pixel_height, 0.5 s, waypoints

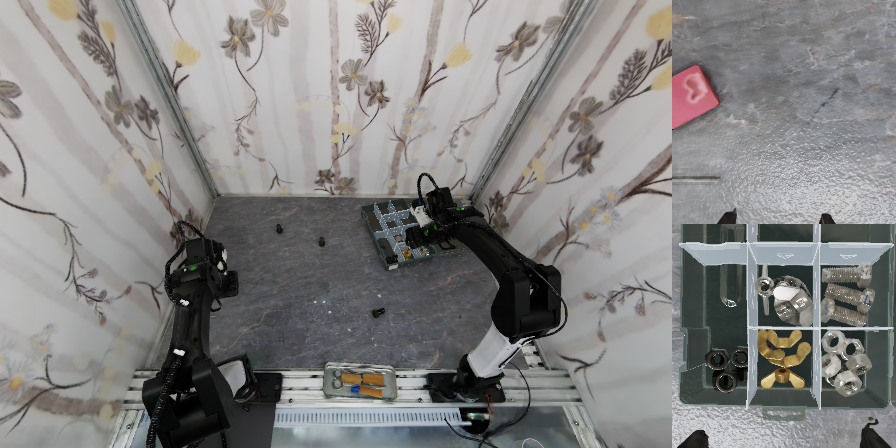R 287 732 538, -13 91 39, 96 1 29, 70. L -308 747 366, -6 93 37, 98 -1 17, 40. Camera 884, 1 77 63, 100 -2 0

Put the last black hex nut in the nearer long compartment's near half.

done
